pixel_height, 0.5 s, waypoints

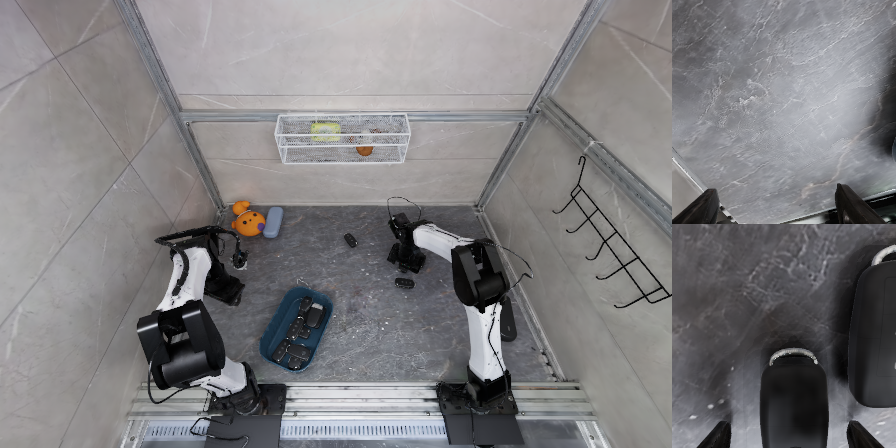R 250 869 538, 10 99 14, 87 -2 -49, 68. L -323 761 361, -1 100 -1, 92 0 -38, 68. Camera 887, 0 76 65, 100 0 0

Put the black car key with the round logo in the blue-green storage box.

R404266018499499501501 L227297126500500500501
